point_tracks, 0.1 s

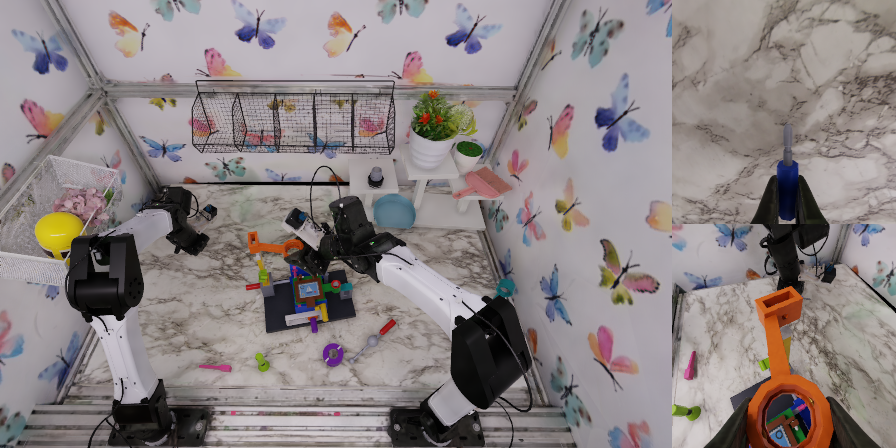R -95 61 772, -82 10 56, 31 -74 60, 50. L -421 68 1013, -8 36 93, 87 49 -12, 14. Camera 881, 1 -63 -77
0: (338.1, 247.0, 0.705)
1: (289.0, 262.7, 0.751)
2: (300.7, 238.9, 0.793)
10: (183.1, 233.5, 0.901)
11: (201.6, 249.3, 1.011)
12: (192.5, 243.9, 1.015)

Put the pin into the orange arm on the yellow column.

0: (338.0, 246.7, 0.705)
1: (292.6, 255.0, 0.763)
2: (297.3, 245.6, 0.780)
10: (183.8, 229.9, 0.853)
11: (204.1, 252.1, 0.953)
12: (200.0, 247.9, 0.960)
